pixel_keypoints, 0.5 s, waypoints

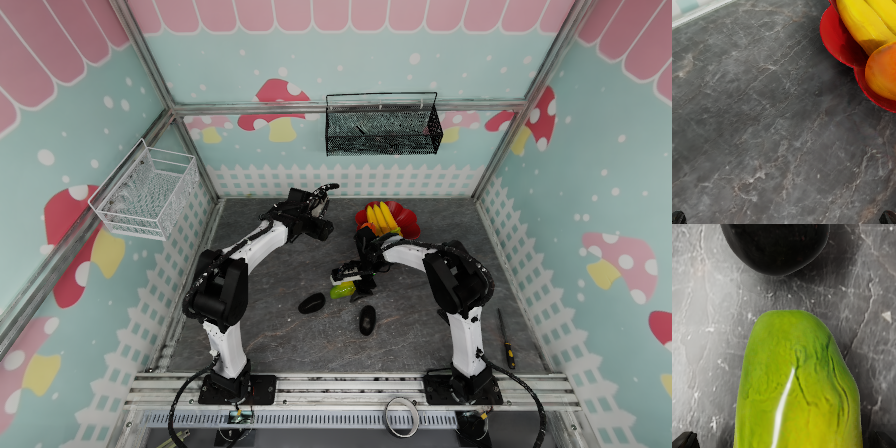R 42 218 935, -53 68 51, -34 -71 61, 77. L -55 0 950, 38 1 92, 84 41 -35, 84. Camera 890, 0 -63 -77

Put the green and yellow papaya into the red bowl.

R532563500517612505507580498 L467499500498510498471490502
